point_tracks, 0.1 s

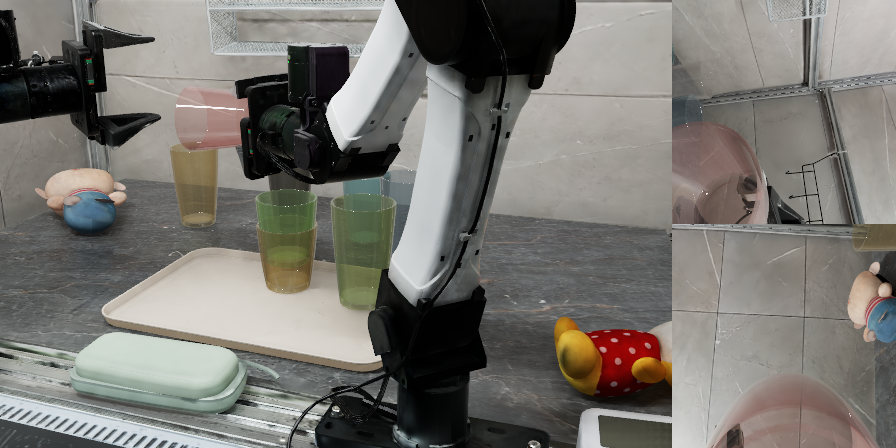R -118 -132 912, -57 -24 79, 5 95 32, 69. L -237 -180 894, 82 -21 54, 4 -91 -42, 91. Camera 403, 0 -95 -31
0: (292.4, 132.5, 0.817)
1: (239.7, 84.2, 0.897)
2: (246.3, 153.9, 0.926)
10: (45.8, 90.8, 0.830)
11: (142.1, 34.2, 0.871)
12: (148.6, 122.8, 0.918)

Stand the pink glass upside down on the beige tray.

0: (281.7, 138.0, 0.796)
1: (234.1, 113.1, 0.890)
2: (244.3, 150.9, 0.905)
10: (55.9, 70.3, 0.843)
11: (159.6, 32.2, 0.889)
12: (146.2, 114.5, 0.942)
